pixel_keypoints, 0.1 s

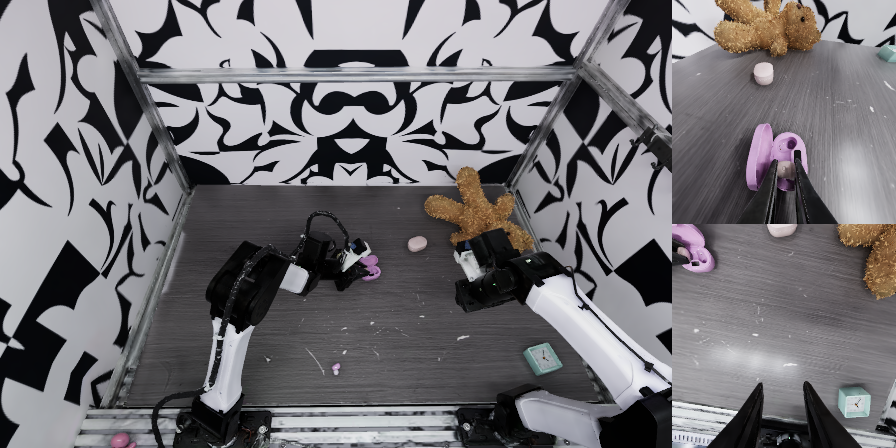R 304 171 796, -5 38 93, 97 -19 13, 40. L 79 132 978, 85 9 52, 30 72 -62, 19. Camera 879, 1 -62 -78

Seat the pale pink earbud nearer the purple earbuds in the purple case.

R655595500619615500641607499 L492568500531580495524558505
